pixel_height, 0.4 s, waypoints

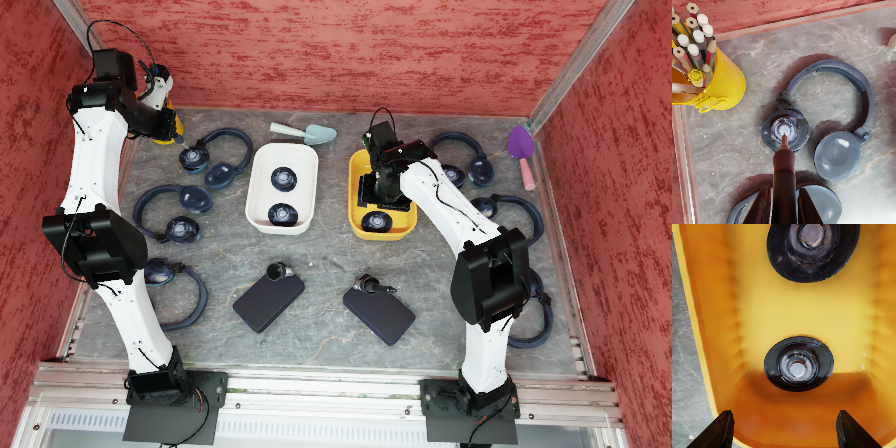R 107 794 429, -7 98 20, 99 9 -8, 60. L -372 710 571, 5 88 48, 98 5 -20, 16. Camera 901, 1 90 43, 100 -1 0

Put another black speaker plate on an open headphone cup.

R377216042483499493501 L172133169495500500484
